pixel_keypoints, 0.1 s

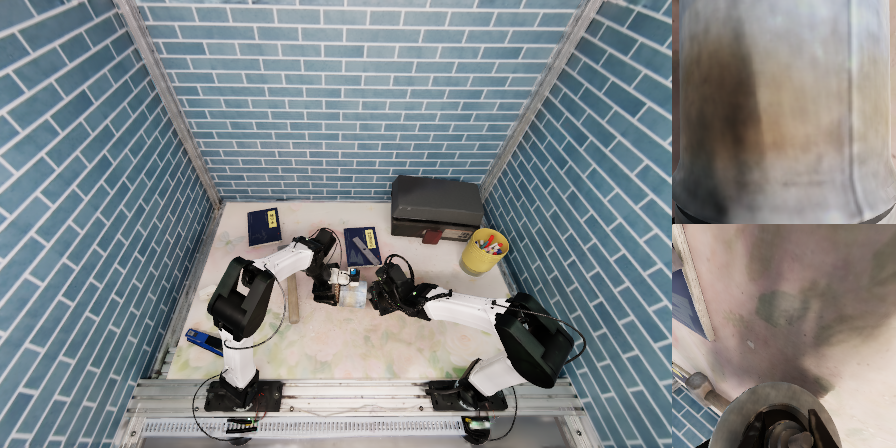R 114 230 899, -40 17 90, 21 97 -9, 27. L -3 222 904, 40 66 63, -11 72 -68, 77. Camera 897, 1 -64 -77

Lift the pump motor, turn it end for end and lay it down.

R553606508531589504532598510 L485565511503603528507580491
